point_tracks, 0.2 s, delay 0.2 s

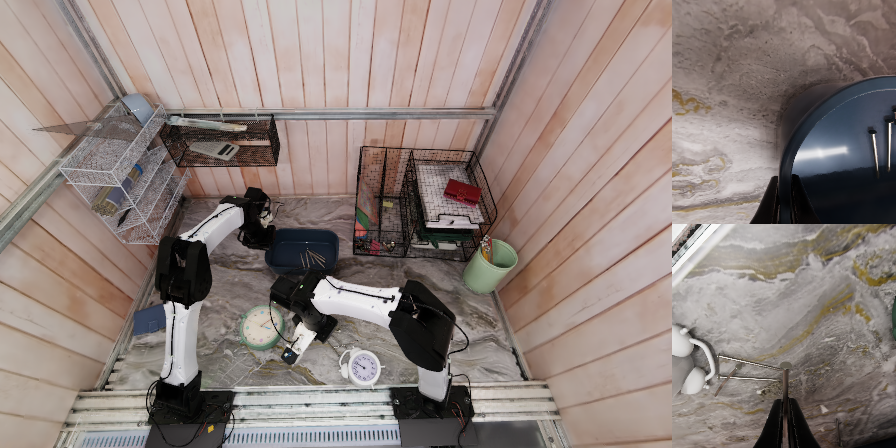R -51 297 805, 2 63 78, -82 -43 37, 2. L -230 80 1005, 19 53 83, 98 -8 -17, 5. Camera 882, -1 -63 -77
0: (313.9, 315.3, 0.711)
1: (320.8, 334.7, 0.800)
2: (314.3, 330.1, 0.809)
10: (254.2, 229.4, 0.906)
11: (272.4, 247.0, 1.003)
12: (265.4, 247.5, 1.008)

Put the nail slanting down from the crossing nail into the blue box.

0: (315.7, 301.0, 0.722)
1: (319.0, 320.2, 0.814)
2: (313.7, 315.5, 0.822)
10: (254.7, 230.3, 0.908)
11: (271.6, 248.2, 1.006)
12: (266.1, 248.6, 1.009)
